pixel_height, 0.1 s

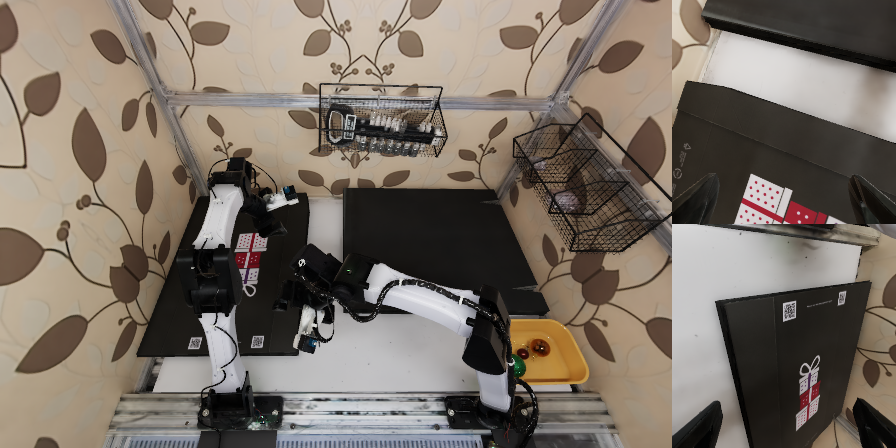R -96 707 311, -58 82 0, -82 -58 3, 93. L -167 701 602, 47 83 30, 31 16 -94, 92. Camera 885, 1 77 64, 100 -1 0

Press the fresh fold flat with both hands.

R295312179500500500501 L280219184501501500501
